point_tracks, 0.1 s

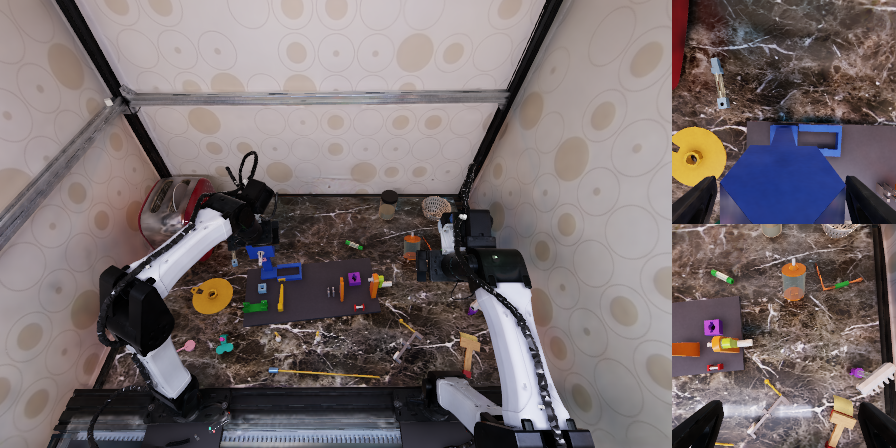R 249 101 718, -1 14 99, 100 0 1, 95. L -222 48 854, -6 30 95, 99 -10 9, 91. Camera 885, 0 -64 -77
0: (460.9, 265.9, 0.599)
1: (415.9, 266.1, 0.718)
2: (463.9, 266.1, 0.718)
10: (248.5, 229.0, 0.740)
11: (277.4, 239.0, 0.859)
12: (237.9, 243.1, 0.849)

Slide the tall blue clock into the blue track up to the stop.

0: (460.8, 266.0, 0.599)
1: (415.9, 266.3, 0.718)
2: (463.9, 266.3, 0.719)
10: (249.6, 230.6, 0.747)
11: (278.4, 240.2, 0.866)
12: (239.0, 244.4, 0.856)
